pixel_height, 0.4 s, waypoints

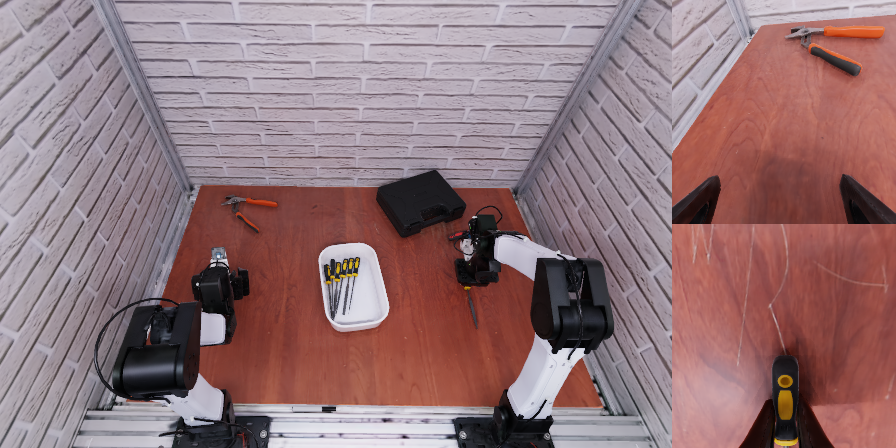R 378 870 492, 3 99 16, 100 -3 -2, 14. L -306 831 490, -30 47 83, 95 19 24, 85. Camera 886, 1 78 63, 100 -1 0

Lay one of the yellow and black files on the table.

R466281016501498502486 L222274056
